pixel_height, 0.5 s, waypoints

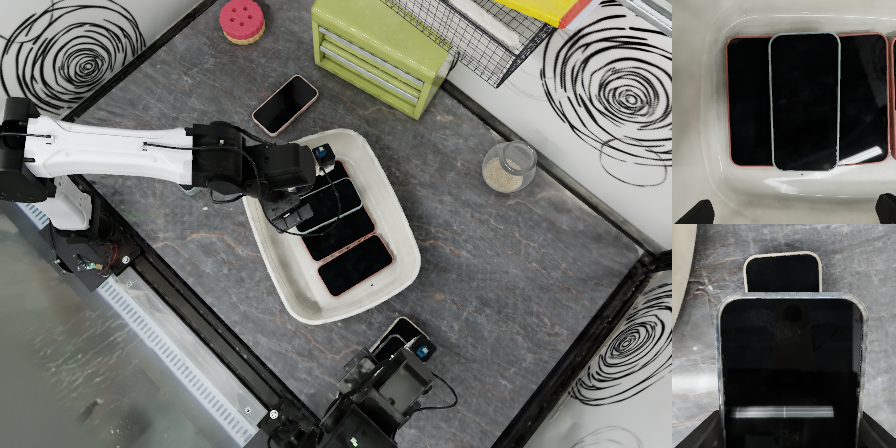R 76 774 -74, 21 96 19, 70 -1 -72, 76. L -82 778 252, 29 95 13, 45 -1 -89, 93. Camera 902, 0 97 24, 100 0 0

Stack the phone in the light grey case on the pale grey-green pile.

R381378103505494497486 L301202101501499500501
